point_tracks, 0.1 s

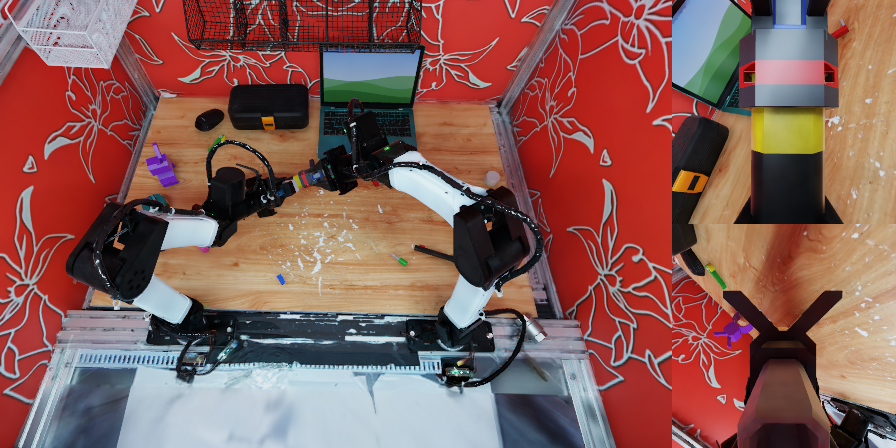R -49 -113 850, -75 12 65, 35 91 24, 28. L -135 -99 923, 63 -40 67, 34 91 23, 33. Camera 869, 1 -46 -89
0: (355.1, 165.9, 0.773)
1: (312.0, 167.5, 0.845)
2: (319.2, 186.3, 0.856)
10: (247.5, 202.7, 0.843)
11: (287.9, 195.4, 0.929)
12: (280.2, 176.2, 0.916)

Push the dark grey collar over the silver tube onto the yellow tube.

0: (351.6, 167.1, 0.773)
1: (310.4, 169.2, 0.849)
2: (316.6, 185.6, 0.858)
10: (247.1, 202.3, 0.843)
11: (286.6, 192.7, 0.928)
12: (280.7, 178.0, 0.918)
